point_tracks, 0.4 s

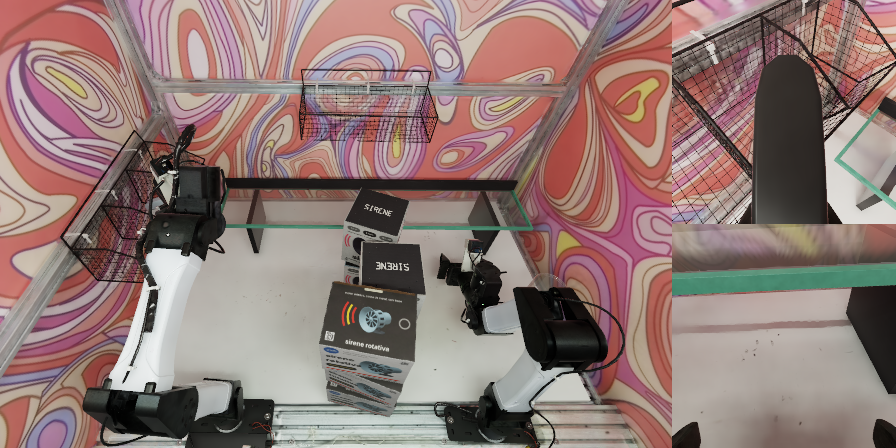R 366 102 965, 3 -53 85, 100 6 0, 92. L -338 -34 687, -65 -19 74, 71 -51 49, 27. Camera 881, 0 -66 -75
0: (471.6, 286.0, 0.863)
1: (439.7, 257.1, 0.965)
2: (477.1, 259.3, 0.965)
10: (195.6, 217.9, 0.598)
11: (187.5, 203.0, 0.698)
12: (166.7, 213.7, 0.675)

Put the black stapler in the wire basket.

0: (471.6, 286.0, 0.863)
1: (439.7, 257.0, 0.965)
2: (477.1, 259.3, 0.965)
10: (181.3, 228.7, 0.580)
11: (152.8, 219.2, 0.654)
12: (140.0, 231.4, 0.635)
